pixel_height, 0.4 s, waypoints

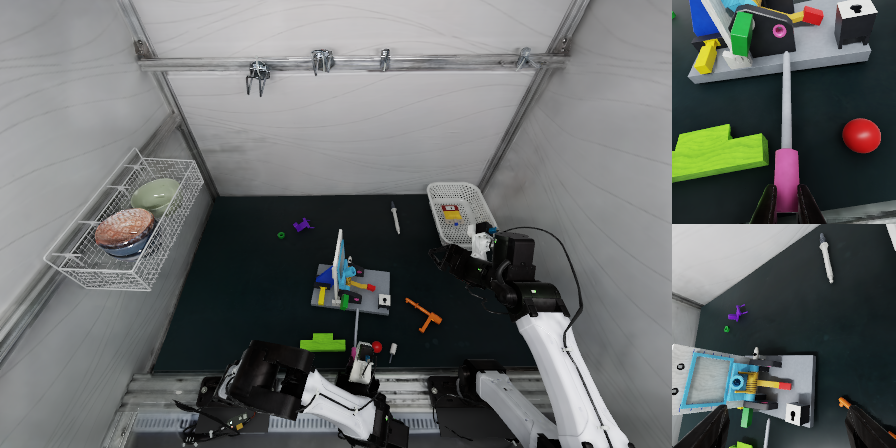R 275 608 393, -42 57 71, 79 61 -3, 74. L 42 808 195, 1 55 84, 97 19 -13, 15. Camera 862, -1 76 65, 100 1 0

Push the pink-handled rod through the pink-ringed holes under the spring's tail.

R443259254500500500501 L351358061507502506485
